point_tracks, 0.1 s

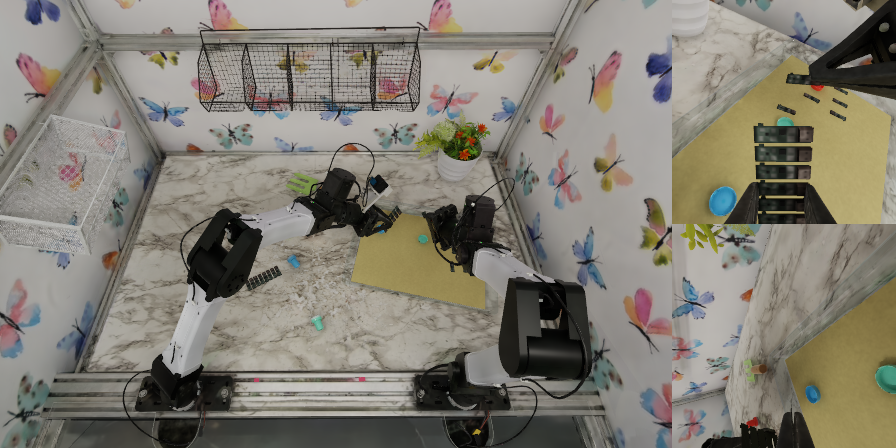R 242 -18 921, -30 -35 89, 39 81 45, 1. L 127 -8 937, 87 15 47, 29 61 -74, 31. Camera 878, 0 -57 -82
0: (458.3, 234.3, 0.814)
1: (429.0, 213.5, 0.916)
2: (431.2, 220.1, 0.925)
10: (345.3, 213.2, 0.881)
11: (388.5, 226.9, 0.918)
12: (380.9, 215.2, 0.956)

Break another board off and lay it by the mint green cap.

0: (469.6, 252.4, 0.828)
1: (439.4, 236.1, 0.937)
2: (441.0, 242.9, 0.942)
10: (345.3, 213.2, 0.881)
11: (387.7, 225.6, 0.922)
12: (381.7, 216.4, 0.952)
